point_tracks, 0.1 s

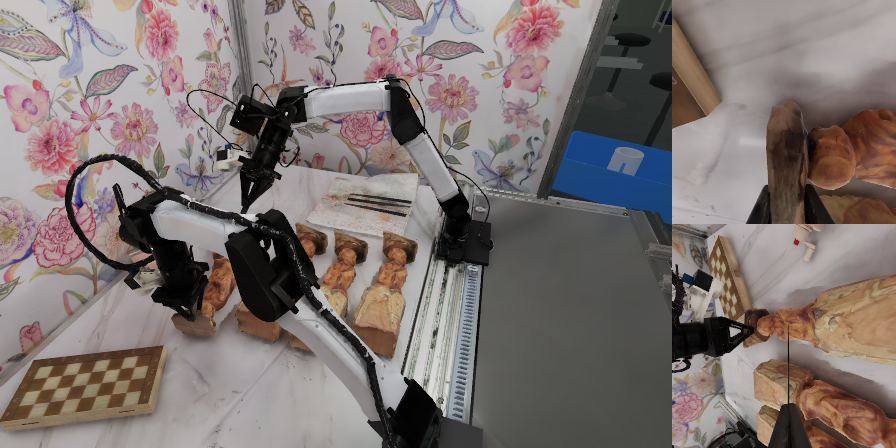R -201 -51 886, -39 92 1, 28 11 95, 1. L -286 173 782, 3 80 59, 19 -59 79, 23. Camera 675, -1 -80 -59
0: (267.5, 152.3, 0.885)
1: (244.4, 200.4, 0.875)
2: (249.1, 202.0, 0.896)
10: (176.1, 266.3, 0.711)
11: (197.9, 302.7, 0.799)
12: (187.4, 319.3, 0.765)

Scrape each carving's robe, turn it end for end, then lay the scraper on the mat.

0: (260.1, 160.6, 0.861)
1: (237.5, 210.7, 0.852)
2: (241.8, 211.9, 0.871)
10: (176.0, 266.5, 0.711)
11: (195.0, 307.1, 0.790)
12: (190.2, 314.8, 0.775)
